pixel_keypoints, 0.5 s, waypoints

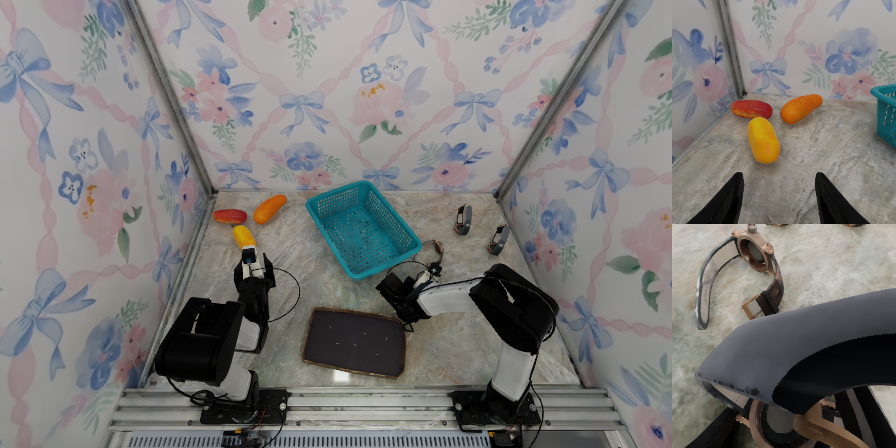R 276 206 949, 48 -10 87, 78 49 -38, 67. L -236 100 872, -23 -67 70, 97 -14 19, 55. Camera 871, 2 -63 -77

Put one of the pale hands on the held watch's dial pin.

R581607463579580468602603470 L438608484450562499431560505
